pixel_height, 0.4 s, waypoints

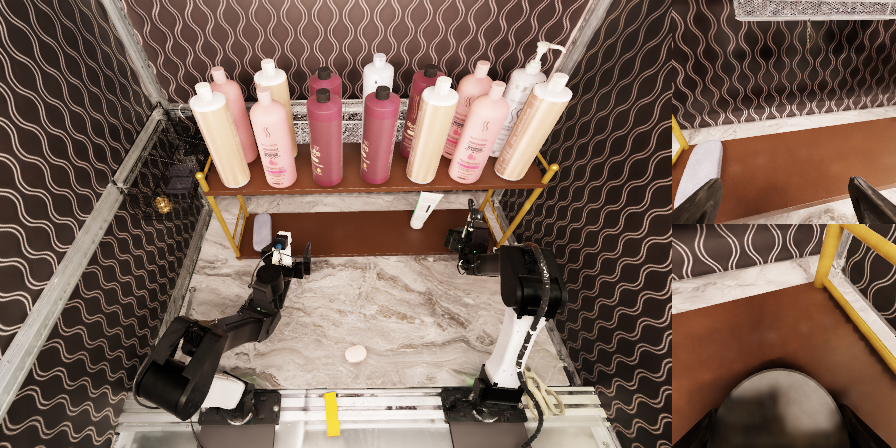R 433 866 632, 26 54 80, 95 0 -31, 86. L -136 718 500, 17 9 98, 98 0 -17, 90. Camera 907, -1 78 63, 100 2 0

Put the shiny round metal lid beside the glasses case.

R467232068499500500494 L293245189500500500501
